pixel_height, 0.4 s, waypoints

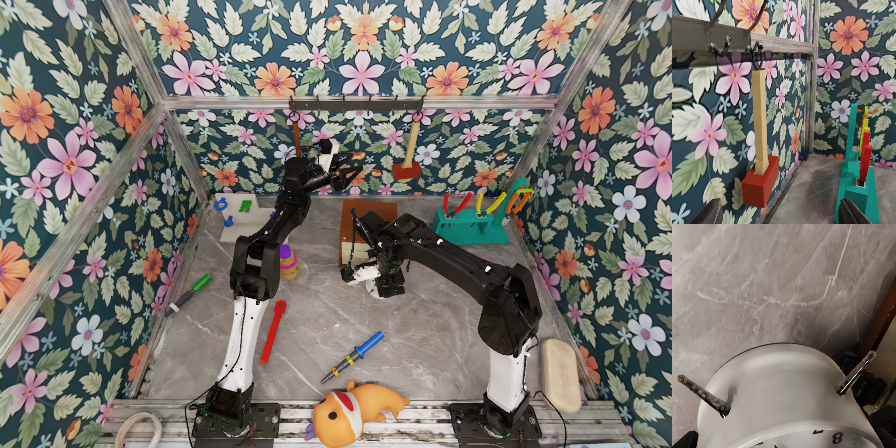R 122 762 432, -2 99 12, -19 -12 97, 87. L 48 600 729, 90 -16 40, 40 1 -91, 60. Camera 889, 0 77 64, 100 1 0

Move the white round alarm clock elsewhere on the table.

R444277167495541503459 L354163289500500500501
